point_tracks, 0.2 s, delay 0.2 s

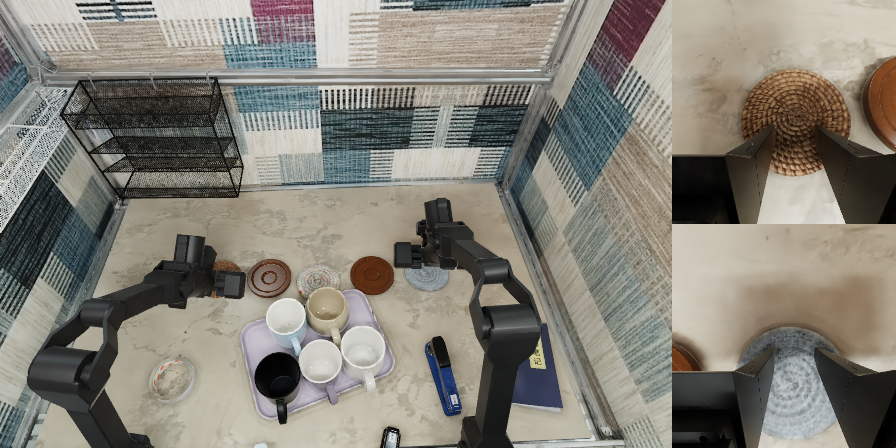R 234 96 1027, 3 26 97, 100 2 -3, 37. L -299 143 999, 7 10 99, 99 7 -8, 36. Camera 883, -2 -63 -78
0: (437.8, 252.6, 0.911)
1: (416.4, 261.2, 1.028)
2: (438.8, 261.7, 1.026)
10: (195.5, 283.9, 0.880)
11: (226.6, 282.6, 0.997)
12: (204.7, 280.9, 1.001)

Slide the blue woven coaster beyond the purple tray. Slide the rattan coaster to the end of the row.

0: (439.8, 247.5, 0.888)
1: (418.0, 257.6, 1.005)
2: (440.9, 257.9, 1.003)
10: (191.2, 278.9, 0.856)
11: (223.2, 279.5, 0.973)
12: (200.8, 277.8, 0.977)
